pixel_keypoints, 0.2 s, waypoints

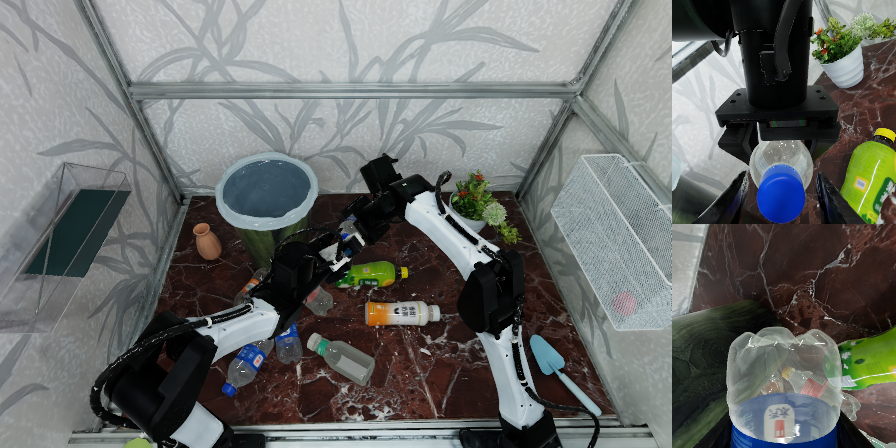R 38 15 914, -50 34 80, 62 78 6, 60. L 19 40 827, 58 -51 64, 61 79 8, 49. Camera 886, 0 -64 -77

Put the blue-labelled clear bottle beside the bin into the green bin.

R543483499506493499524524499 L478569502516535500504511502
